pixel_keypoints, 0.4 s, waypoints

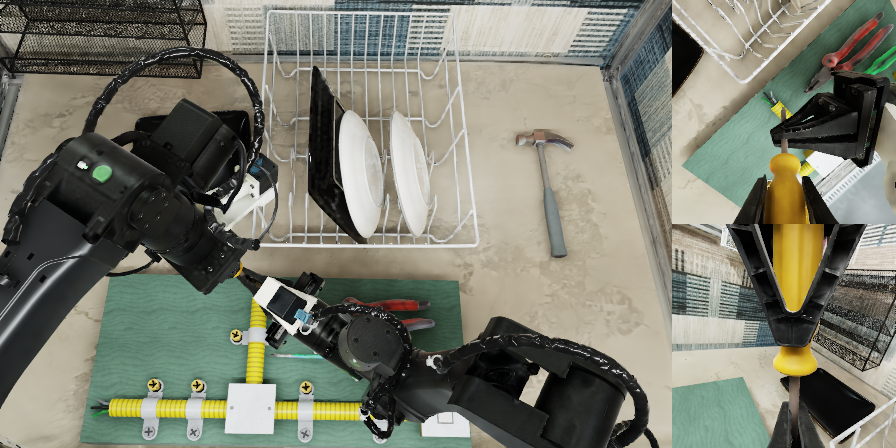R -114 66 732, -83 -55 9, 56 -81 15, 6. L -131 44 669, 20 33 92, 74 56 -37, 24. Camera 881, 2 -42 -91

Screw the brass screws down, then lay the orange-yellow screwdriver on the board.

R490659500401602497423554503 L341508503393564510381550497
